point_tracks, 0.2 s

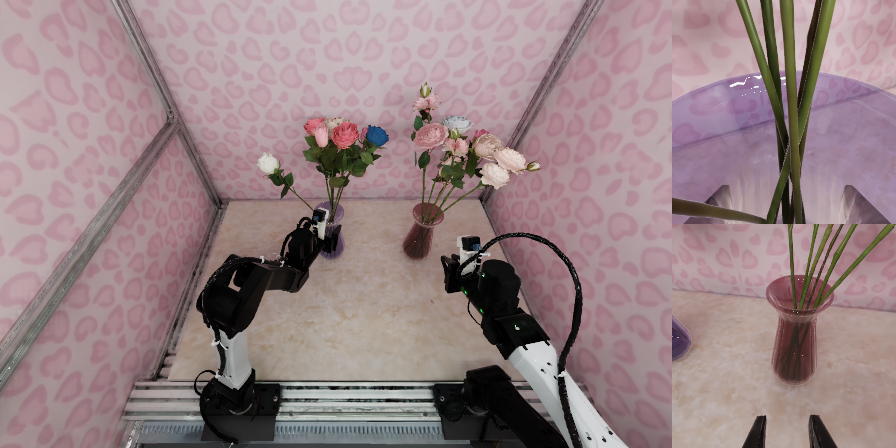R 307 95 753, -15 -46 87, 99 -14 10, 25. L -22 2 935, 43 -59 68, 90 32 -29, 71. Camera 885, -2 -64 -77
0: (476.1, 289.1, 0.649)
1: (441.9, 260.7, 0.751)
2: (457.8, 258.1, 0.756)
10: (311.8, 248.0, 0.854)
11: (341.7, 229.0, 0.922)
12: (317.4, 220.4, 0.949)

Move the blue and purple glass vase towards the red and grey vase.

0: (476.0, 289.1, 0.649)
1: (441.8, 260.7, 0.751)
2: (458.0, 258.1, 0.756)
10: (311.7, 251.5, 0.863)
11: (336.7, 231.0, 0.937)
12: (320.7, 225.3, 0.954)
